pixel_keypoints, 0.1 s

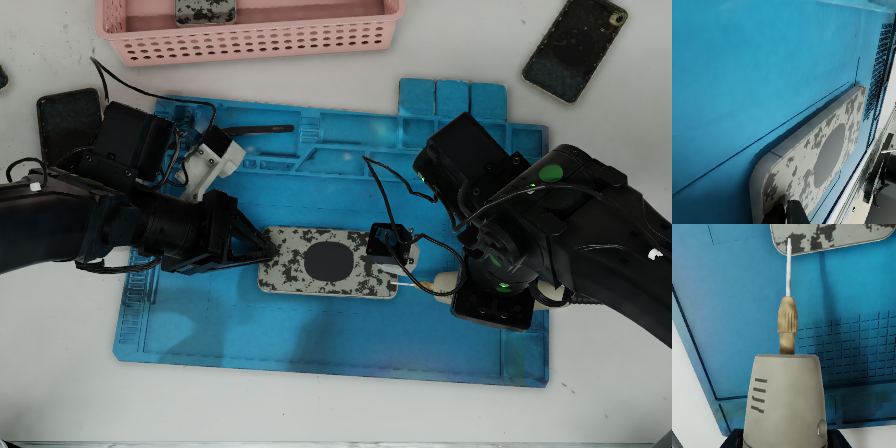R 140 64 796, -1 31 95, 23 -92 31, 35. L -77 29 875, 79 24 56, 61 -22 -76, 0. Camera 859, 0 -32 -95

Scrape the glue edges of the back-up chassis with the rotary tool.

R692520527644583530648555516 L324502502430542505420547504
